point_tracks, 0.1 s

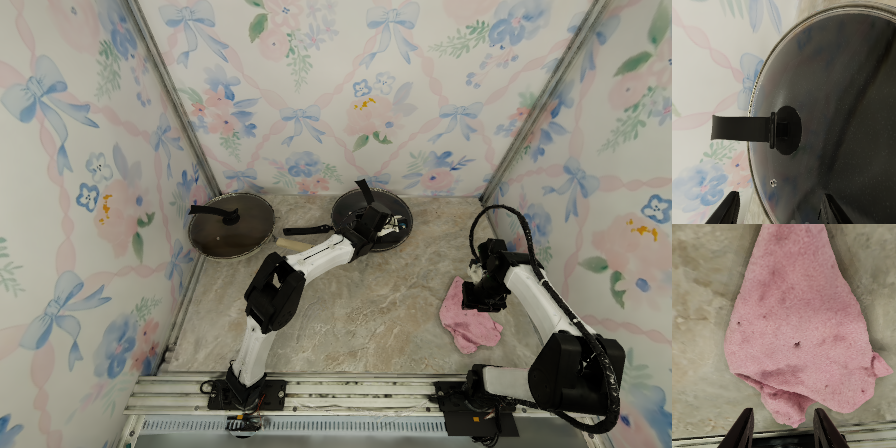R 399 244 815, 0 63 78, 99 11 -9, 41. L 118 -12 926, 21 -31 93, 20 94 27, 54. Camera 882, 1 -63 -77
0: (489.9, 288.7, 0.722)
1: (461.5, 305.7, 0.817)
2: (482.9, 308.6, 0.812)
10: (367.4, 232.6, 0.815)
11: (373.1, 231.0, 0.936)
12: (369.4, 209.8, 0.916)

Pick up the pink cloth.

0: (489.8, 289.0, 0.721)
1: (461.4, 306.2, 0.817)
2: (482.7, 309.1, 0.811)
10: (369.0, 230.9, 0.821)
11: (374.2, 229.1, 0.943)
12: (370.7, 208.2, 0.922)
